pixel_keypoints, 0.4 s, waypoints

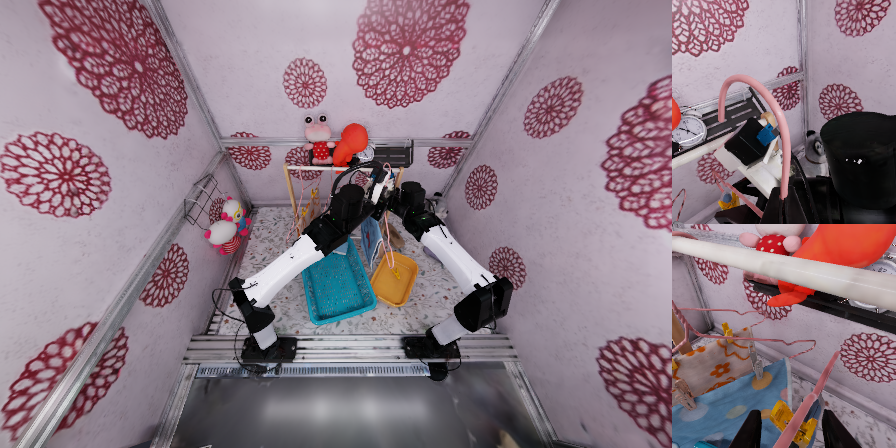R 139 -121 759, -55 -47 69, 82 -44 35, 38. L 144 -103 599, 66 -56 50, 74 58 -34, 4. Camera 891, 0 -63 -77

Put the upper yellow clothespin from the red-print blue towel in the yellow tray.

R557469511530454515538448505 L523480500549451503545447498
